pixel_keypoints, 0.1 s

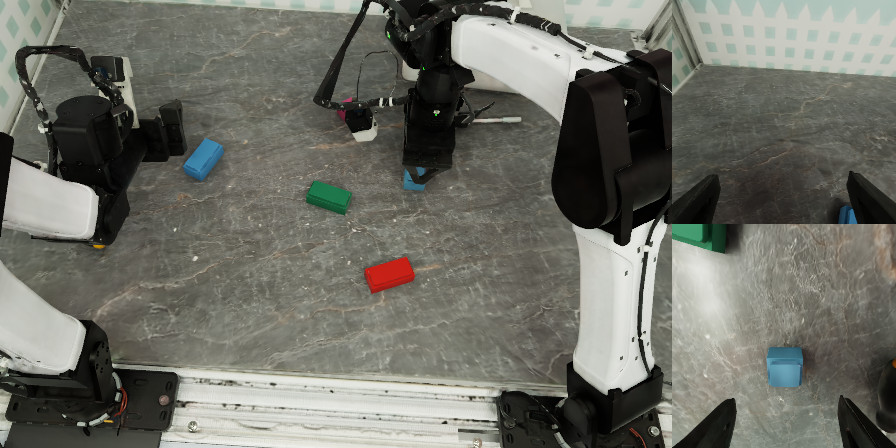R 126 -100 797, -3 51 86, 9 -86 51, 73. L -281 -168 784, 2 -66 75, 100 0 -3, 92. Camera 700, 3 -50 -87

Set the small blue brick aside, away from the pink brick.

R597320508583443506583366508 L284399500
